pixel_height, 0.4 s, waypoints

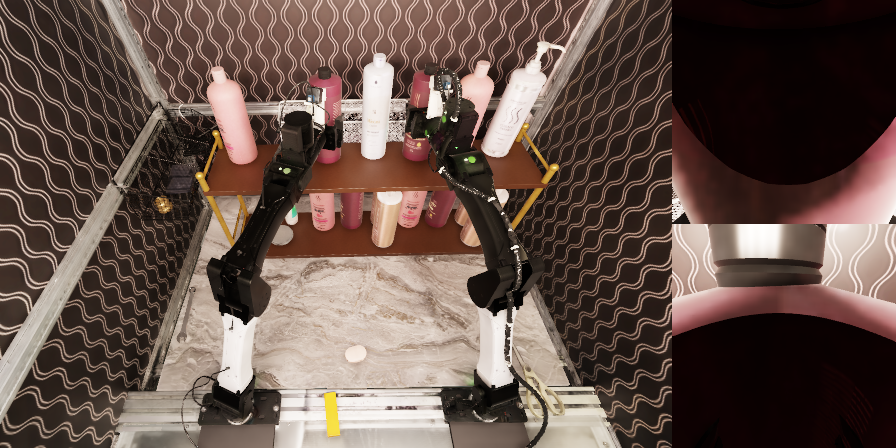R 216 427 727, -14 1 99, 99 -1 14, 76. L -32 444 711, 30 0 95, 95 0 -30, 77. Camera 907, -1 78 63, 100 2 0

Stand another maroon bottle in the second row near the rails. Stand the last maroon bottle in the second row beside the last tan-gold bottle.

R426100501507500501459 L325110486508500497460
